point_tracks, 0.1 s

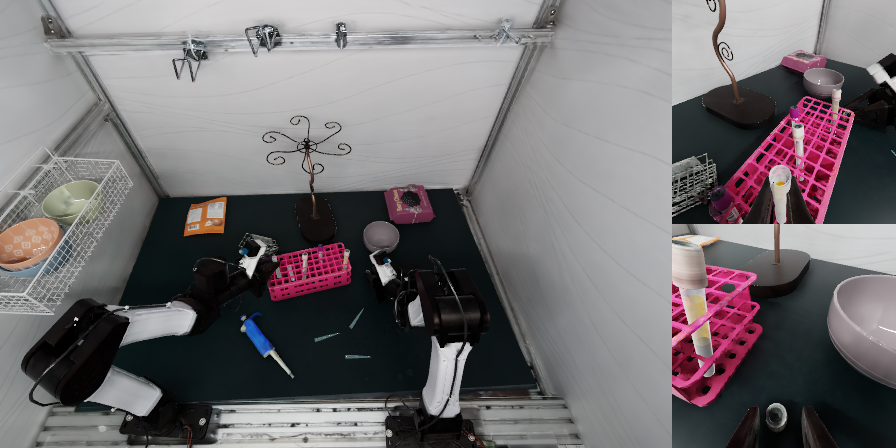R 108 151 985, -54 -32 78, 81 -45 38, 33. L -169 110 878, 68 -35 64, 71 53 -46, 11. Camera 876, -1 -64 -77
0: (398.3, 292.0, 0.891)
1: (364.4, 277.7, 0.975)
2: (377.7, 268.8, 0.995)
10: (235.5, 285.0, 0.801)
11: (277.8, 267.6, 0.871)
12: (270.6, 260.9, 0.885)

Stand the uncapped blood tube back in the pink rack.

0: (403.9, 288.6, 0.837)
1: (366.9, 274.0, 0.919)
2: (380.8, 264.5, 0.940)
10: (238.0, 291.9, 0.823)
11: (277.7, 273.7, 0.897)
12: (273.2, 269.5, 0.906)
